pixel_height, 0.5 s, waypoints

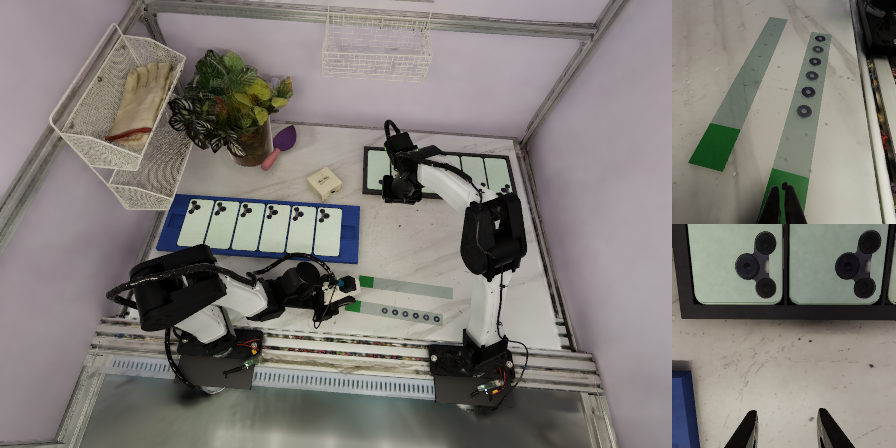R 191 846 563, -2 97 25, 100 4 -5, 35. L 57 879 273, 85 52 8, 9 -1 -100, 2. Camera 919, 2 87 49, 100 -2 0

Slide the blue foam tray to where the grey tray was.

R378217068486502496499 L350301041500500500501
